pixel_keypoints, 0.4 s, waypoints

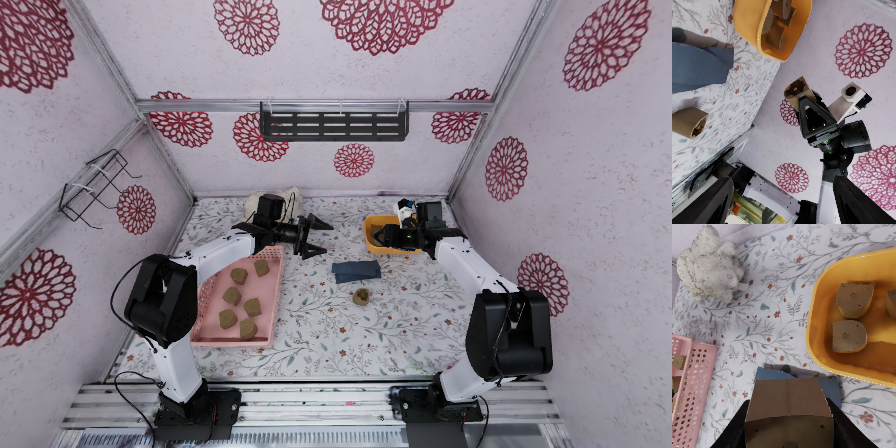R 150 44 793, -56 3 83, 82 19 54, 45. L -31 46 749, 95 17 25, 25 -90 -37, 71. Camera 799, 0 -64 -77

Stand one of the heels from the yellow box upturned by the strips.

R570542465529522428537522437 L450513500493500498486544502
